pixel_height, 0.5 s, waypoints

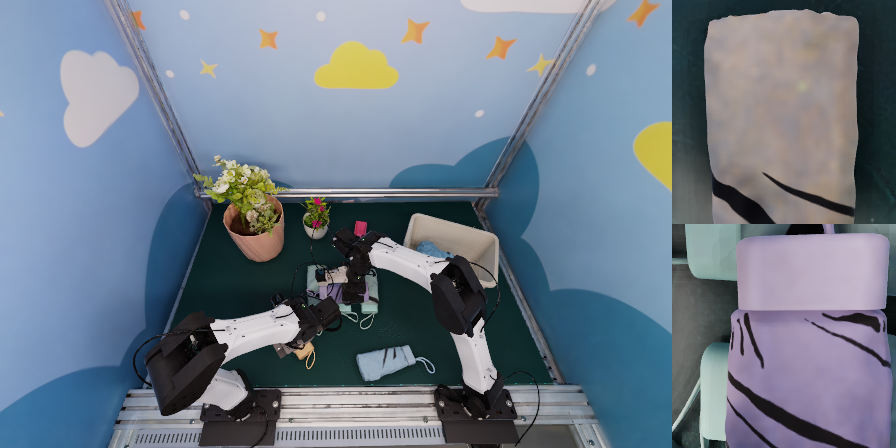R 42 830 433, -21 98 -3, -2 3 100, 79. L -119 848 306, -25 92 31, 79 1 61, 88. Camera 898, 1 76 65, 100 -1 0

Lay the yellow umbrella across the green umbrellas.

R372308141504485504514 L293332024501501499501
